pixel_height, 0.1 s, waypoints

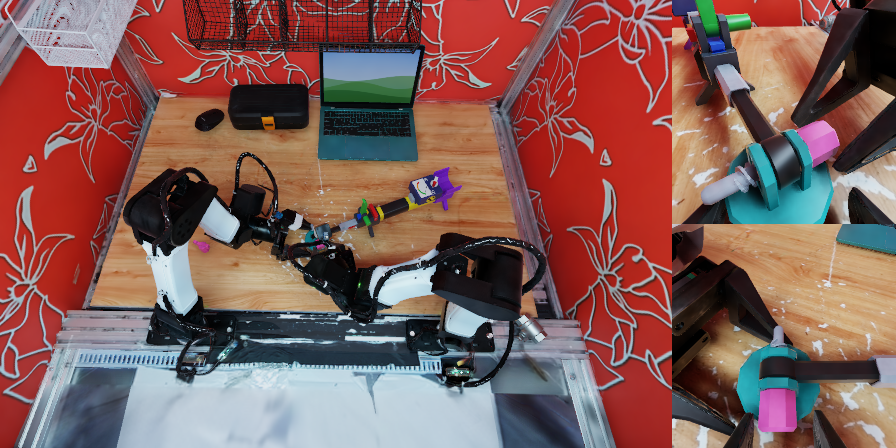R -26 822 353, -31 53 79, 93 -1 38, 36. L -65 845 384, 95 27 -14, -14 -1 -99, 76. Camera 869, 1 89 46, 100 -1 0

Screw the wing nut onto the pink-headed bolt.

R327253067501500503502 L301234044502498498498
